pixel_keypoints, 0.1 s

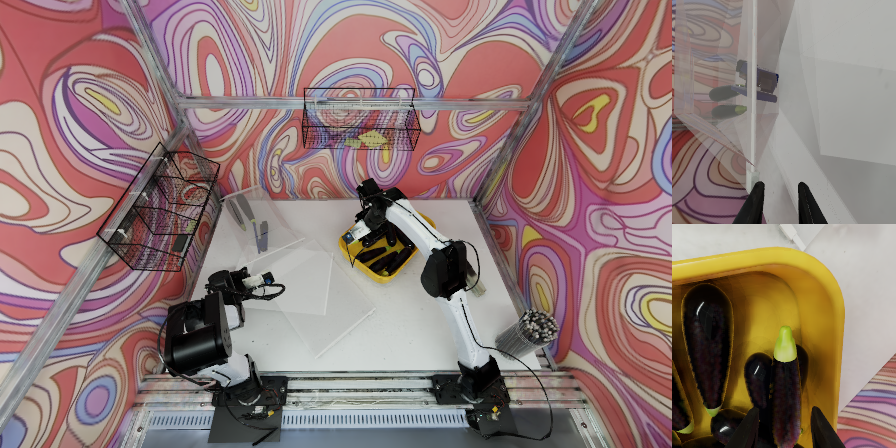R 104 29 995, -17 40 90, -58 -78 23, 37. L -312 169 950, -3 -37 93, 26 89 37, 21. Camera 892, 0 -64 -77

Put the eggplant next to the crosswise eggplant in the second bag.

R539491501534523500524501502 L402613484415588488409571484
